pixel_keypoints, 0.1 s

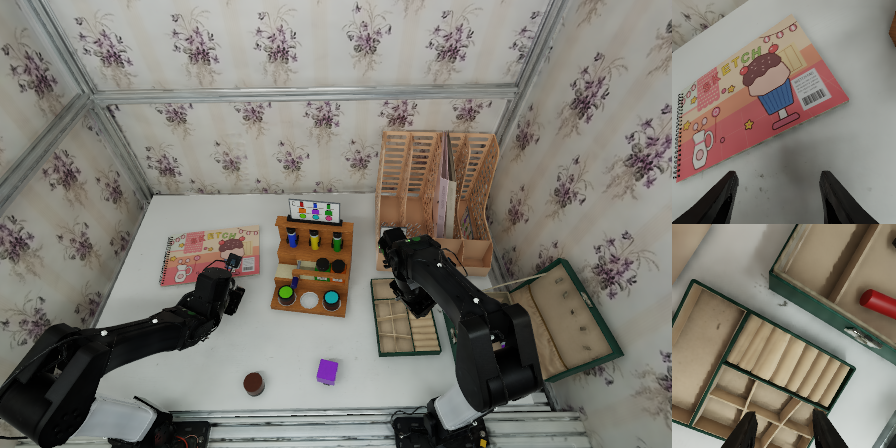R 200 200 837, 31 57 76, 52 56 -64, 37. L -297 160 917, -11 -21 97, 90 40 19, 59. Camera 873, 0 -65 -76

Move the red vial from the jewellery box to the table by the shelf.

R598596464585620469611638474 L379619500405598501373580499
